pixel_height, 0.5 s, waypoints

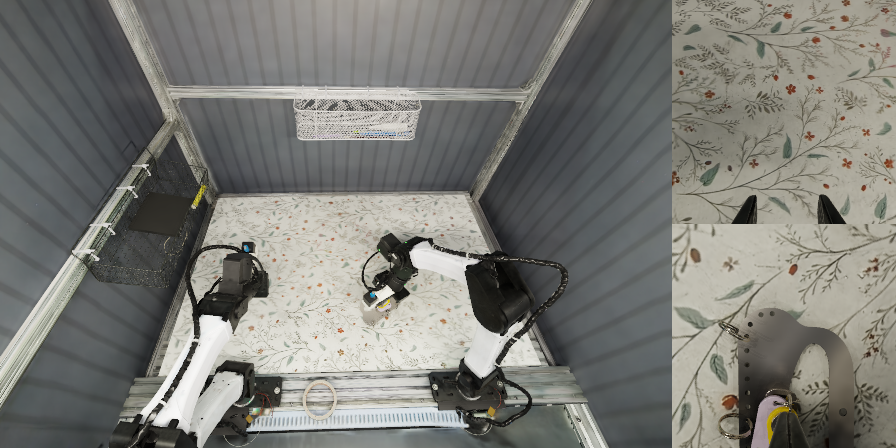R 148 835 355, -34 91 -25, -60 0 80, 0. L -227 731 389, -1 72 69, 100 1 1, 36. Camera 876, 1 78 63, 100 -1 0

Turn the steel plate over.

R380303037500502499499 L257277145500500500501
